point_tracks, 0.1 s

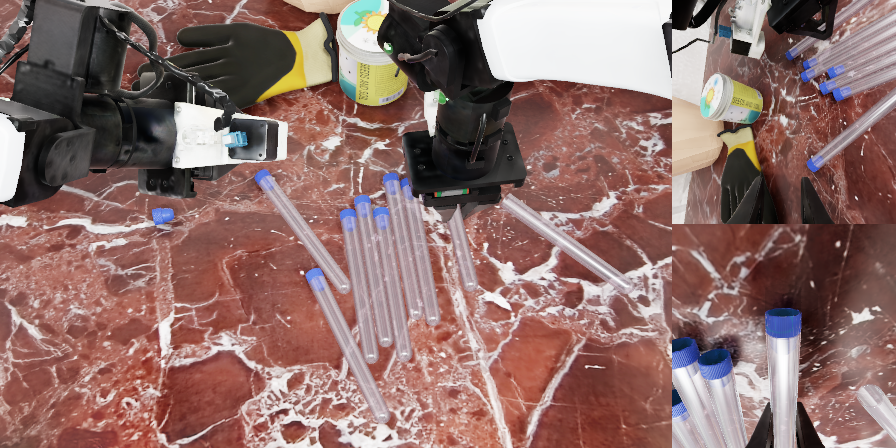R 116 -15 807, 2 53 85, 99 -11 5, 14. L -86 -78 743, 67 -5 74, -5 99 11, 27. Camera 708, 0 -51 -86
0: (467.9, 132.4, 0.706)
1: (436.4, 210.9, 0.806)
2: (470.6, 207.1, 0.808)
10: (128.2, 133.1, 0.654)
11: (240.5, 163.4, 0.745)
12: (242.4, 111.6, 0.740)

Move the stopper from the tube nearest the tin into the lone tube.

0: (477.9, 104.8, 0.671)
1: (448.9, 186.9, 0.773)
2: (469.2, 183.0, 0.775)
10: (169.2, 132.3, 0.664)
11: (284.7, 139.4, 0.749)
12: (286.8, 88.3, 0.731)
